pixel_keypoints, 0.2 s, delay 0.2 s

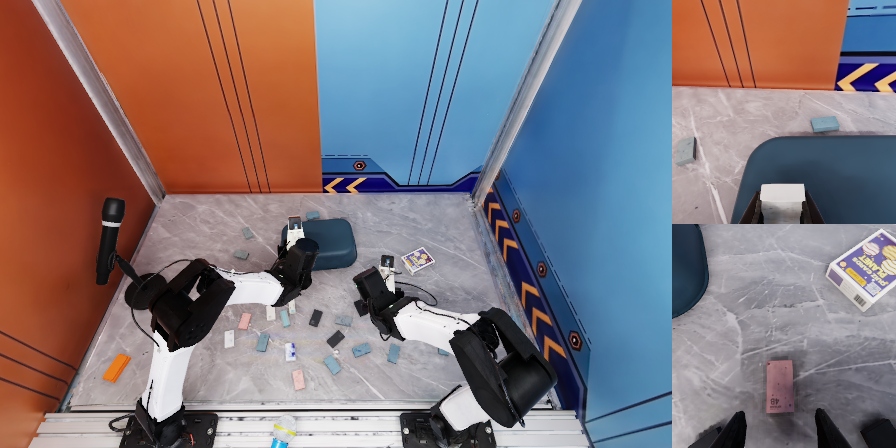R 126 188 911, 11 -7 99, 99 11 -10, 44. L -120 37 972, -16 -55 82, 99 -7 14, 23. Camera 872, -1 -65 -76

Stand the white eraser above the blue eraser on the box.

R547622500535599499555604500 L462551494465508489453511492
